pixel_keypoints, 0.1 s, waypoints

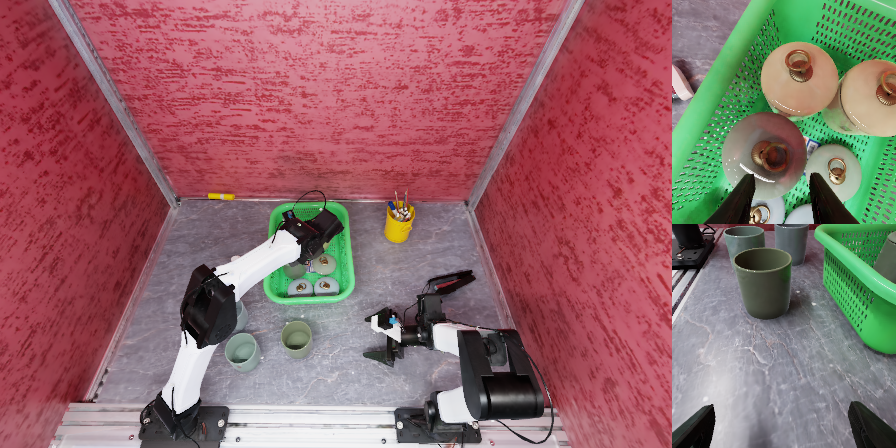R 91 310 861, -91 17 38, 11 -78 62, 88. L -111 80 949, -26 12 96, 88 -38 28, 38. Camera 923, 1 -62 -78

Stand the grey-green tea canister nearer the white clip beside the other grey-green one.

R578666498533703491534640500 L468539501467537499452546499
